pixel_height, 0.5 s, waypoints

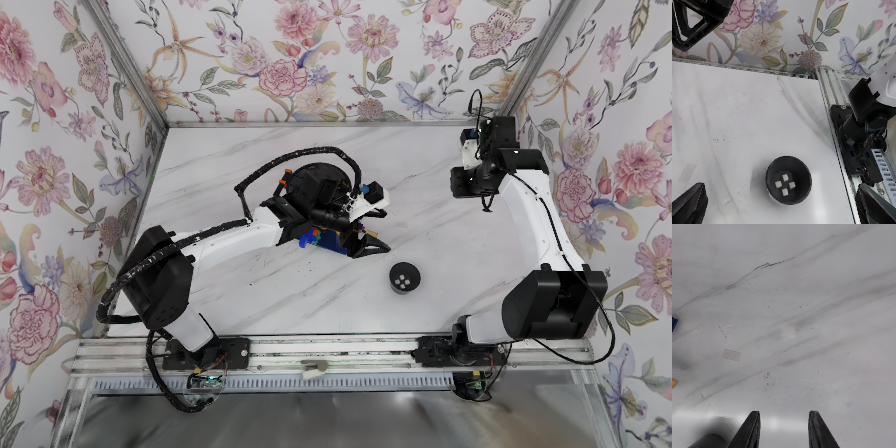R 300 693 502, -5 89 45, 100 1 9, 30. L 105 684 378, 92 38 -7, -1 -15 -99, 93. Camera 903, 0 87 50, 100 0 0

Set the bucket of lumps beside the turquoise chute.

R464191201496507499499 L394267107523495483501
